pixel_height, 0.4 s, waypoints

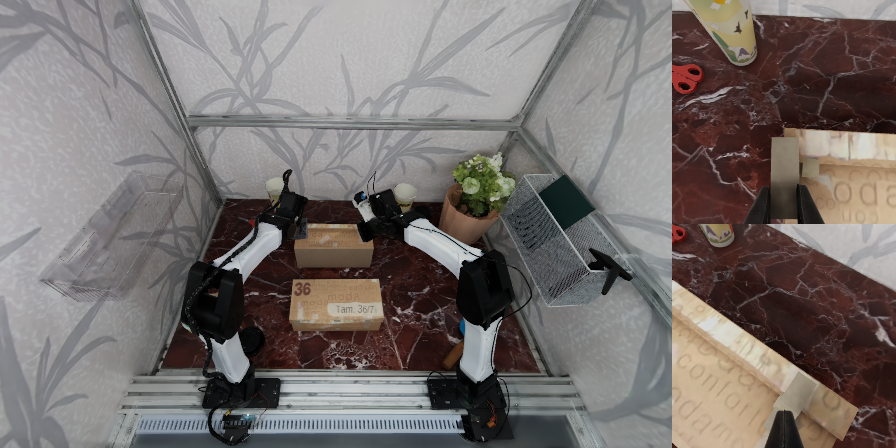R 96 717 603, -38 74 56, 83 0 56, 0. L -134 718 595, -2 77 64, 100 -1 4, 16. Camera 879, 1 76 65, 100 -1 0

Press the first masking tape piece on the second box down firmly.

R362228163500500500500 L300228167505505501496
